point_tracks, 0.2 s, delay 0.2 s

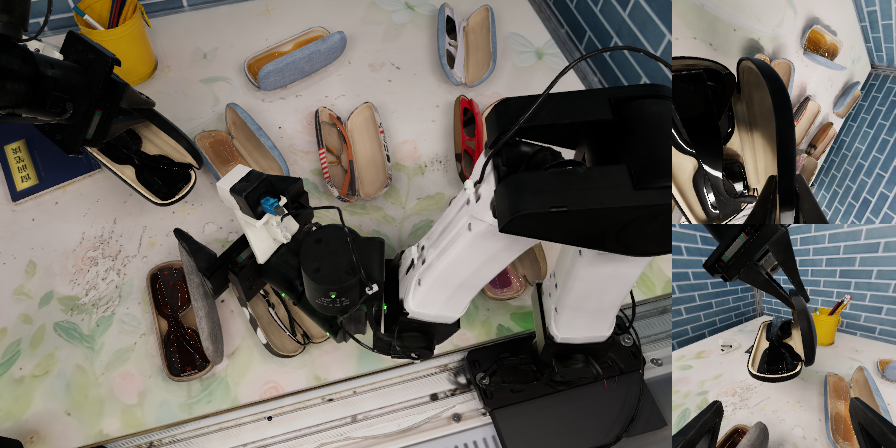R -125 -16 624, -76 -55 35, 65 -66 38, 89. L -211 -125 626, 44 -2 90, 48 -84 -25, 11. Camera 694, -1 -51 -86
0: (301.7, 273.9, 0.582)
1: (180.8, 243.0, 0.604)
2: (255.1, 177.0, 0.645)
10: (38.8, 86.2, 0.518)
11: (145.2, 94.9, 0.622)
12: (133.9, 120.6, 0.630)

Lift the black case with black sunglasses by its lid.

0: (301.8, 273.9, 0.582)
1: (180.8, 243.0, 0.604)
2: (255.1, 176.8, 0.645)
10: (32.8, 79.8, 0.510)
11: (140.6, 88.2, 0.613)
12: (133.9, 105.2, 0.619)
